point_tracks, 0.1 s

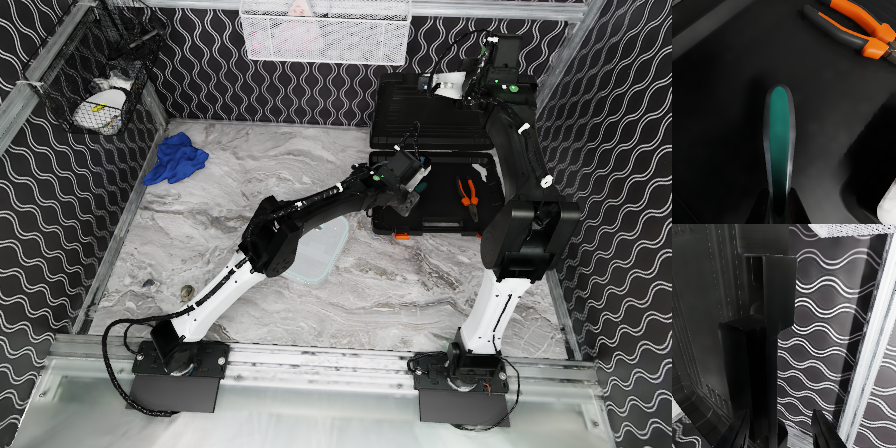R 285 -327 824, 0 -50 86, 0 -86 -50, 39. L 193 -71 985, 48 2 88, 68 62 -39, 12. Camera 855, 1 -53 -85
0: (480.6, 88.4, 0.720)
1: (460.3, 92.5, 0.839)
2: (465.0, 64.4, 0.809)
10: (392.2, 193.3, 0.880)
11: (412.3, 201.1, 0.979)
12: (403.2, 193.9, 0.992)

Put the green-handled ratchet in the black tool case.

0: (474.9, 88.7, 0.750)
1: (455.9, 93.8, 0.869)
2: (460.1, 66.9, 0.841)
10: (391.1, 200.0, 0.905)
11: (411.9, 209.9, 1.002)
12: (398.7, 199.3, 1.021)
